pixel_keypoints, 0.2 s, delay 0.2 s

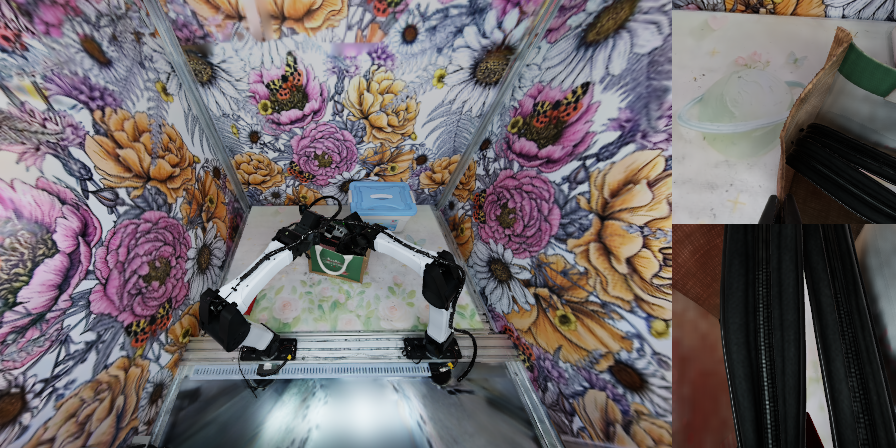R 11 108 884, -50 32 80, 47 -68 56, 20. L -116 38 815, -8 -10 99, 99 -7 7, 5. Camera 882, 0 -65 -76

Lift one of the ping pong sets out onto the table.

R518528503502541508504536496 L469522500472514499469515501
